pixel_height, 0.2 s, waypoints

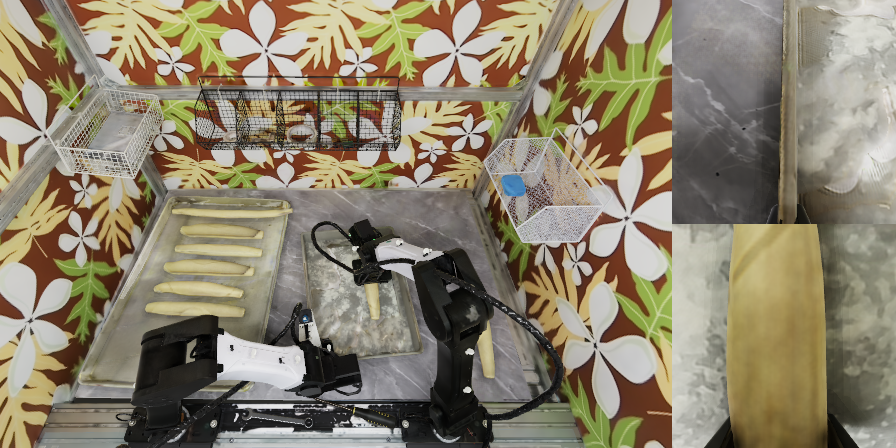R 100 861 490, 2 96 26, 99 -5 9, 41. L -59 851 296, -7 72 69, 98 -6 16, 8. Camera 881, 0 78 63, 100 0 0

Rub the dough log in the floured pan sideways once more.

R356279018500497498459 L307347018494502510492
